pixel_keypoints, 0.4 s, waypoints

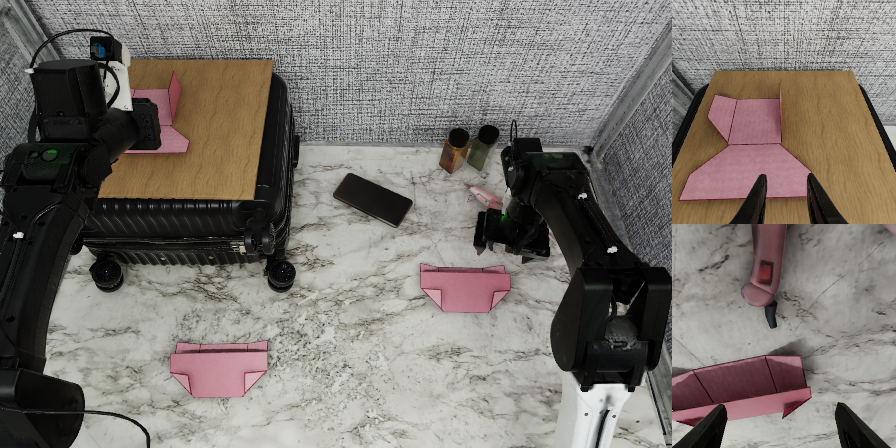R 310 54 886, 3 53 85, 97 20 -16, 77. L -296 -173 728, 2 -47 88, 100 1 -2, 30. Camera 862, -1 -53 -85

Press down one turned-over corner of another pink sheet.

R676509543632548538686564538 L273368498326332498291332498
